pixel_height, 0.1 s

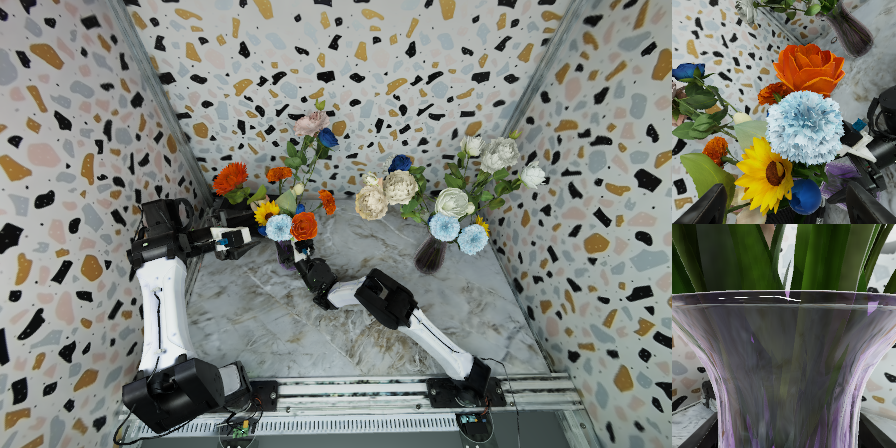R -153 733 558, -54 -33 77, 82 0 57, 75. L -201 522 425, 78 27 56, 21 73 -65, 71. Camera 881, 1 76 64, 100 -1 0

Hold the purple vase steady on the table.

R288237147500500500495 L252229362499503496499
